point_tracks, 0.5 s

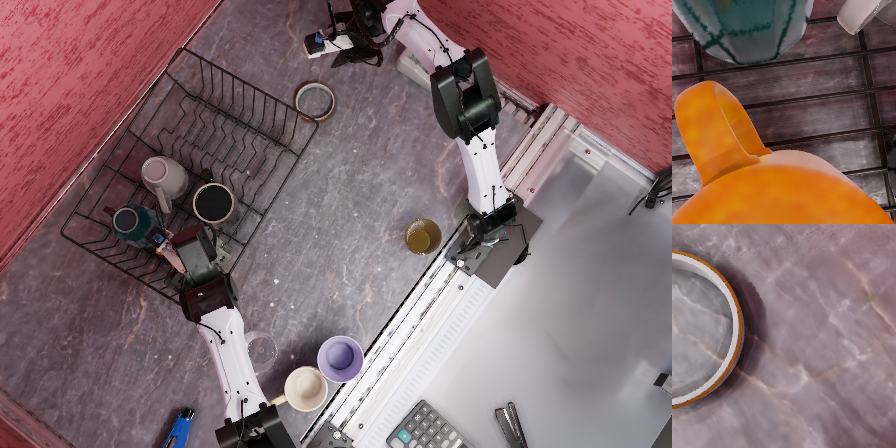R -6 -354 1348, -53 25 81, -37 -93 4, 37. L -279 64 1251, -39 -21 89, 61 -79 8, 82. Camera 1352, 0 -15 -99
0: (365.5, 26.6, 1.250)
1: (338.3, 67.8, 1.346)
2: (328.0, 42.7, 1.349)
10: (205.6, 274.3, 1.143)
11: (208.9, 236.2, 1.255)
12: (176.1, 277.7, 1.246)

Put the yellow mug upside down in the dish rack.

0: (363.5, 33.9, 1.260)
1: (335.2, 79.1, 1.346)
2: (324.4, 54.8, 1.354)
10: (203.1, 270.5, 1.149)
11: (196.0, 241.6, 1.257)
12: (176.7, 266.6, 1.250)
